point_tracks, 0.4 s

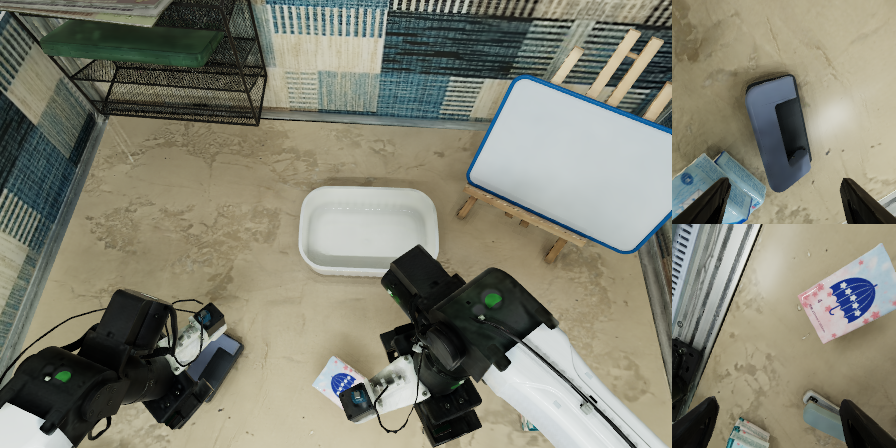R 101 222 561, -16 63 76, -37 -75 54, 91. L -222 224 646, 19 28 94, 73 60 -33, 78. Camera 762, -1 -42 -91
0: (446.3, 358.5, 0.469)
1: (434.6, 437.6, 0.531)
2: (394.3, 354.9, 0.591)
10: (139.0, 377.3, 0.533)
11: (209.2, 396.9, 0.630)
12: (168.9, 349.9, 0.662)

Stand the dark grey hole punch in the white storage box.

0: (483.1, 373.3, 0.473)
1: (455.0, 439.6, 0.547)
2: (444.7, 350.5, 0.605)
10: (148.5, 378.1, 0.537)
11: (218.8, 384.0, 0.642)
12: (167.6, 350.7, 0.664)
